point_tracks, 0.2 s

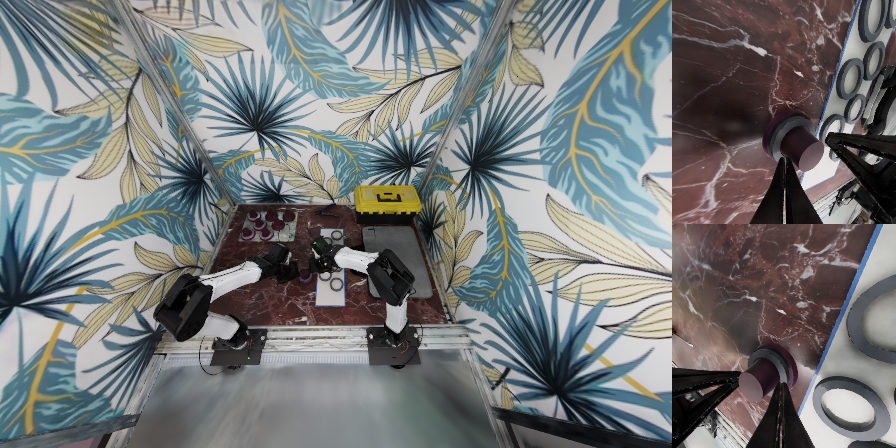R -110 217 895, -51 45 73, 85 12 52, 0. L -178 237 880, 43 37 82, 85 -47 -24, 0. Camera 888, 2 -62 -79
0: (324.5, 262.2, 0.807)
1: (310.9, 269.8, 0.890)
2: (314.7, 269.8, 0.900)
10: (280.4, 270.5, 0.781)
11: (299.5, 274.0, 0.877)
12: (296.1, 275.7, 0.882)

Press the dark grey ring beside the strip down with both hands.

0: (322.2, 263.6, 0.808)
1: (307.9, 271.2, 0.888)
2: (311.7, 271.2, 0.899)
10: (283.1, 269.1, 0.788)
11: (301.8, 271.7, 0.886)
12: (298.4, 273.5, 0.891)
